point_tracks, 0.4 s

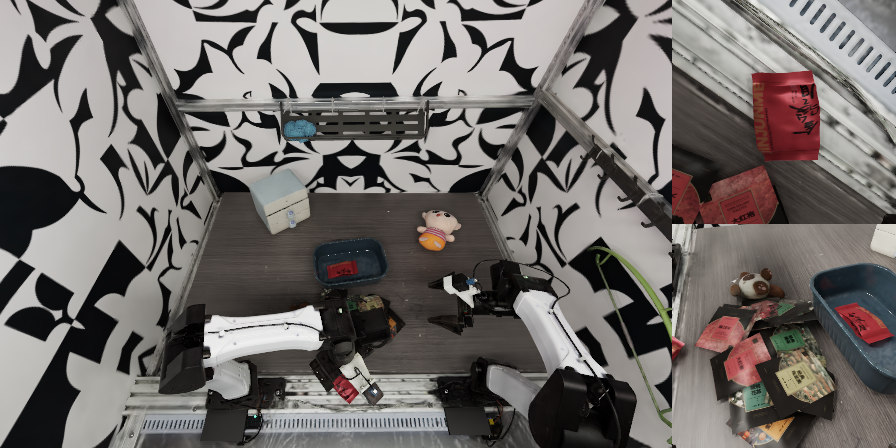R 251 202 734, -90 11 43, 20 -76 62, 88. L 19 344 682, 8 72 69, -79 47 -40, 86. Camera 883, 0 -63 -78
0: (485.4, 302.9, 0.682)
1: (433.4, 322.7, 0.700)
2: (433.1, 283.8, 0.767)
10: (340.5, 346.5, 0.599)
11: (326.3, 382.8, 0.661)
12: (360.6, 352.9, 0.703)

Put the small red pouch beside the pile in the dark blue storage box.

0: (485.4, 302.9, 0.682)
1: (433.4, 322.7, 0.700)
2: (433.1, 283.7, 0.767)
10: (336.9, 350.1, 0.590)
11: (322.2, 386.0, 0.653)
12: (357.5, 355.2, 0.696)
